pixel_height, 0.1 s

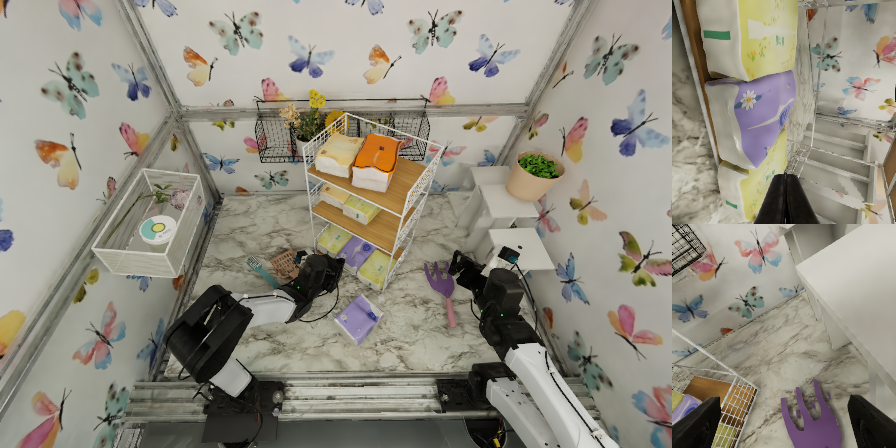R 373 682 418, 10 32 94, 88 41 -24, 89. L 10 759 465, 51 42 75, 23 -91 35, 0. Camera 878, -1 77 63, 100 1 0

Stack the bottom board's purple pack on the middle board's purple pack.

R471262196 L341264114498501502500
